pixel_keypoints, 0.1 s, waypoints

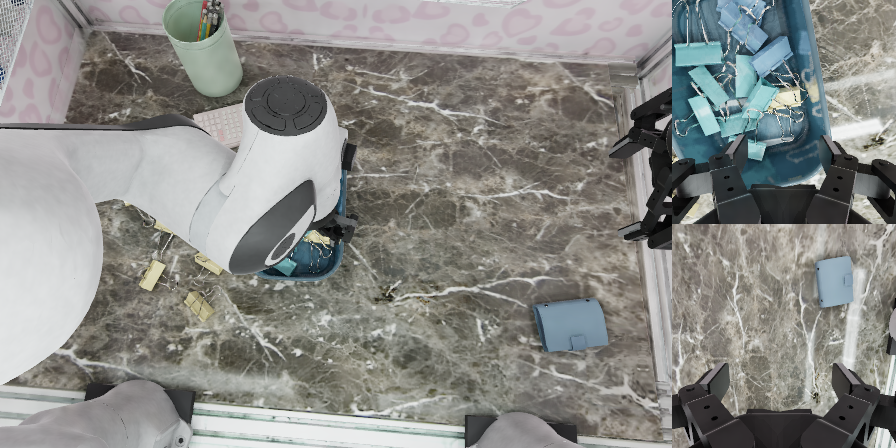R 316 -35 470, -1 27 96, -6 96 -27, 85. L -37 13 667, 1 35 94, 96 27 -11, 60. Camera 754, 0 -28 -96

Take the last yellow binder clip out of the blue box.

L465491491497538494449527491
